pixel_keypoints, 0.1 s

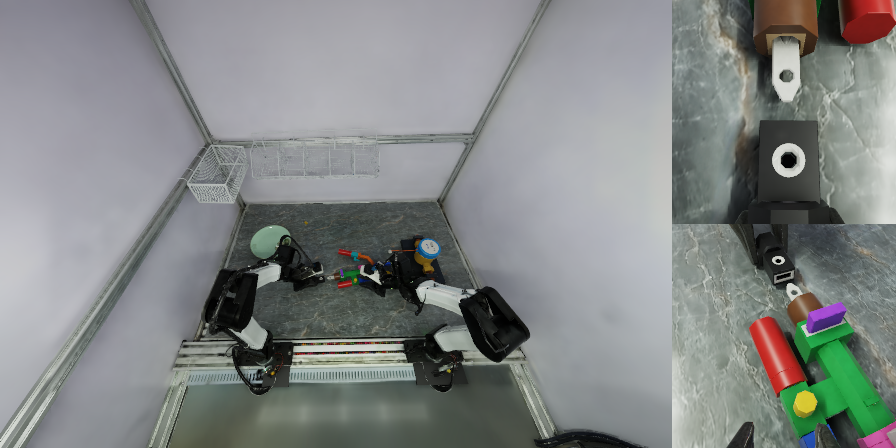R 110 235 855, -82 16 55, 24 -77 59, 29. L -100 250 917, 64 38 66, 19 76 -62, 30. Camera 889, -1 -62 -78

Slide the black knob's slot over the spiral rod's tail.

R555585500526596496528576504 L456576499478588509478582489
